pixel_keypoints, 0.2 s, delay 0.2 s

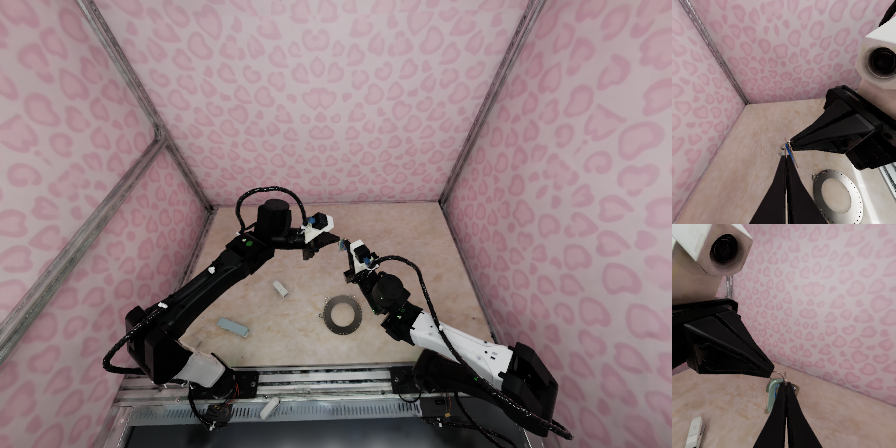R 34 61 688, -44 -77 46, 89 -41 17, 2. L -3 43 687, 93 4 36, 15 87 -46, 1. Camera 888, -1 -63 -77

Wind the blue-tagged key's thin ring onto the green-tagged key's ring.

R531592491509536496512534493 L457523498499525504498520498
